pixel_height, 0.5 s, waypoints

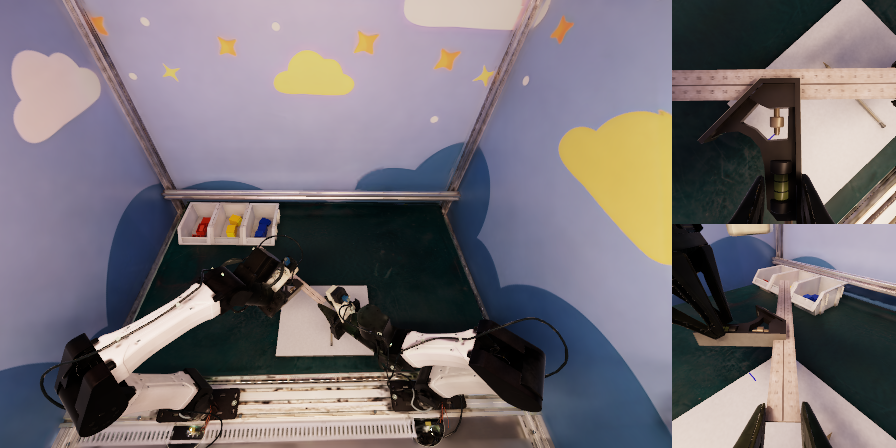R -12 752 368, -73 24 64, 66 1 75, 23. L -139 738 377, 31 88 35, 75 -1 -66, 27. Camera 891, 2 74 67, 100 -3 0

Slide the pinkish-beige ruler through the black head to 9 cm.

R327305138500499500477 L280298153500500500473
